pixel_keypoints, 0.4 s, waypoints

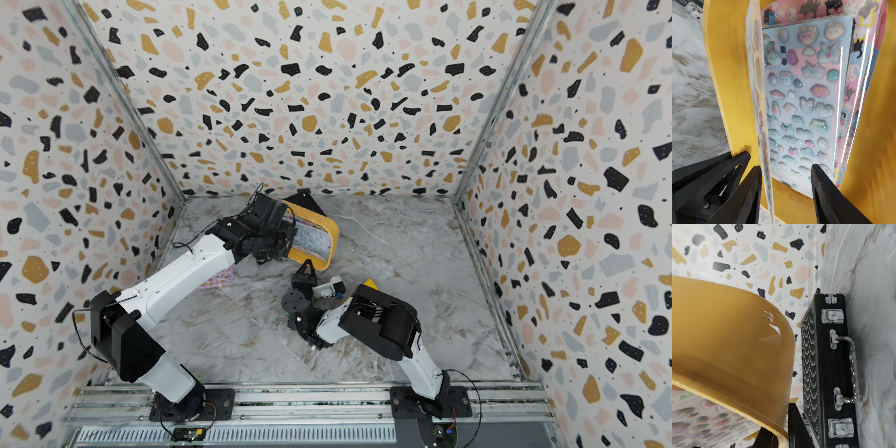R -82 121 871, 8 -75 66, 0 66 75, 6. L -126 41 813, 28 5 96, 36 -93 -6, 39. Camera 880, 1 -64 -77

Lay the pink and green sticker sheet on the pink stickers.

R467615499473557503473561495 L433525515456520517449544508
